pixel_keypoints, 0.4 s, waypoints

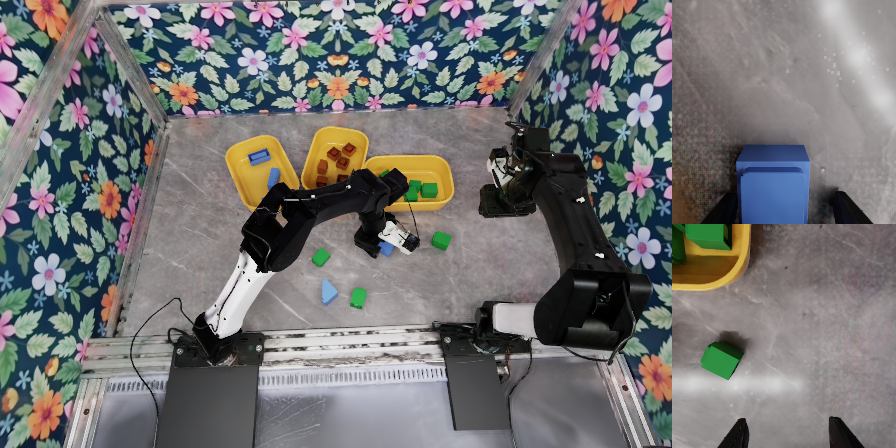R 361 -34 842, 0 23 97, 100 -4 1, 45. L 114 58 969, 22 59 77, -53 74 -42, 55. Camera 896, -1 -48 -88

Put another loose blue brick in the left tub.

R680454500642479500668477500 L538491498538549498552513500
